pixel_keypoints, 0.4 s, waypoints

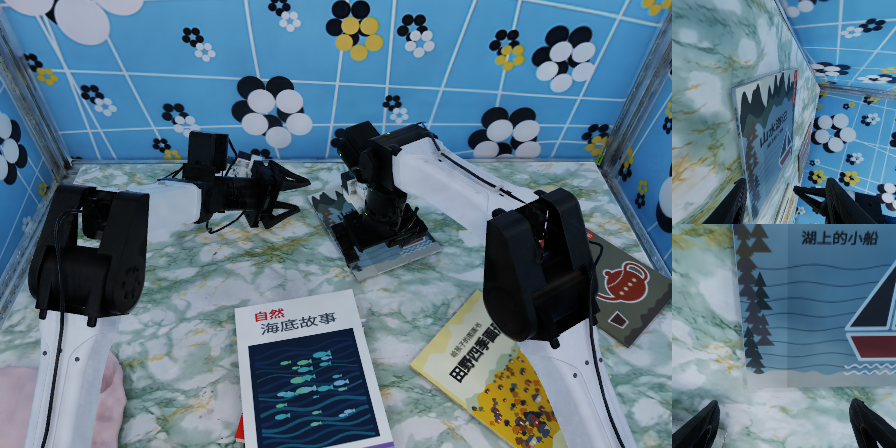R 65 45 863, -4 56 83, 91 -33 27, 93. L -69 -51 932, 83 -1 55, 35 -77 -54, 58. Camera 716, 0 -68 -73

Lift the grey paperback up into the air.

R545474502507552507569514504 L400455500469429498455485502
